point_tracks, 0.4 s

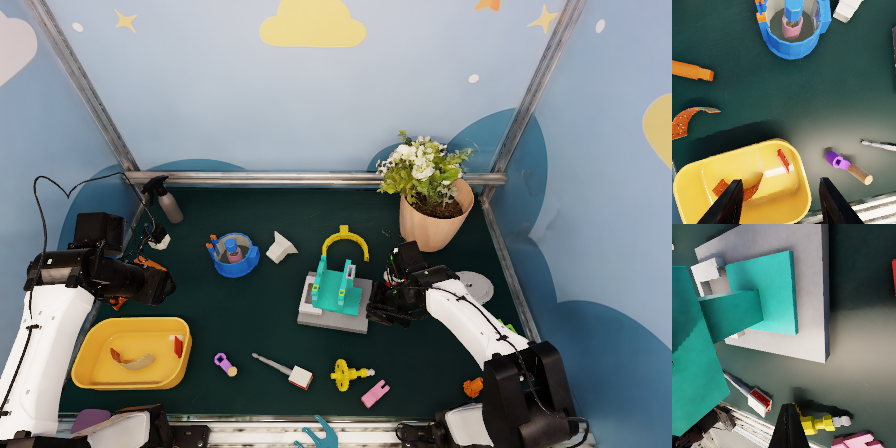R 82 215 848, -51 45 73, 82 53 24, 0. L -374 129 753, 9 25 96, 97 21 -15, 55. Camera 898, 0 -63 -77
0: (403.3, 299.7, 0.760)
1: (367.3, 312.8, 0.846)
2: (374.0, 316.7, 0.850)
10: (119.8, 279.3, 0.638)
11: (174.4, 289.4, 0.748)
12: (142.5, 281.1, 0.759)

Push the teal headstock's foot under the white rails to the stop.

0: (401.6, 296.2, 0.826)
1: (357.4, 302.9, 0.889)
2: (362.0, 306.6, 0.899)
10: (119.8, 279.4, 0.638)
11: (174.5, 289.5, 0.748)
12: (142.2, 281.1, 0.759)
